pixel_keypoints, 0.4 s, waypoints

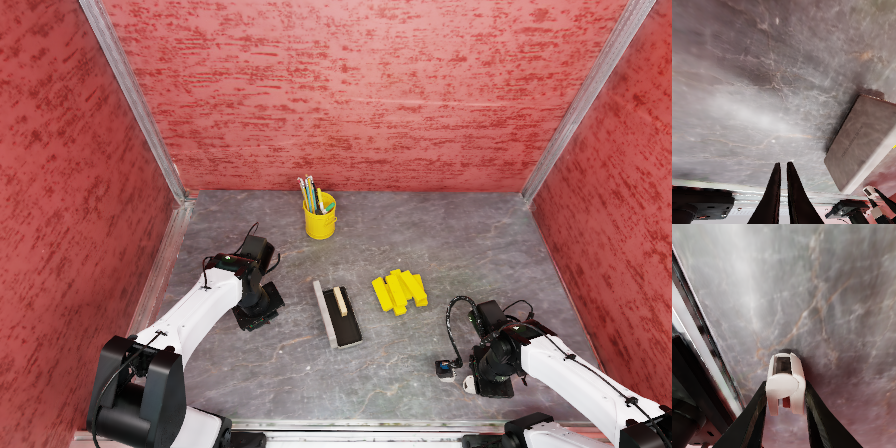R 324 358 816, 0 64 77, 4 -77 64, 33. L -155 219 838, 14 56 81, 85 -49 19, 5. Camera 888, 1 -63 -78

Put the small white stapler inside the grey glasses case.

R641684485624730489624700484 L417611500437638499430645501
